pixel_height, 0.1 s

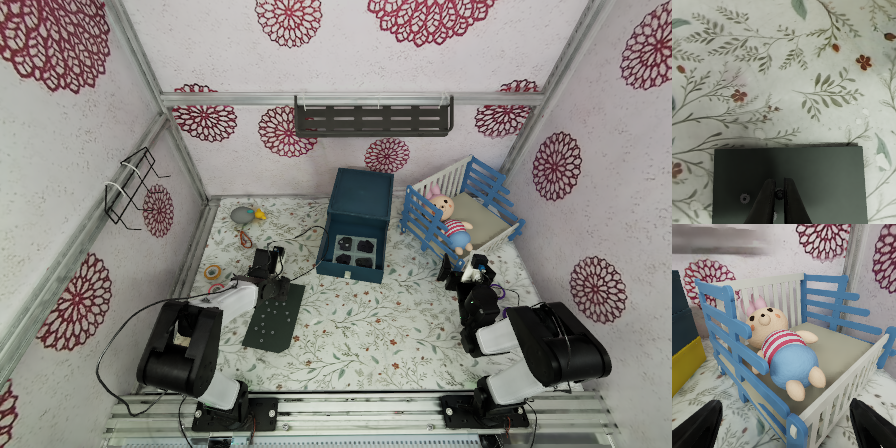R 368 739 478, 14 4 99, 99 1 -14, 94. L -176 848 453, 10 86 50, 98 0 -20, 6. Camera 882, 0 77 64, 100 0 0

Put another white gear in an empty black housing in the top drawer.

R463260143 L280275072509500499494
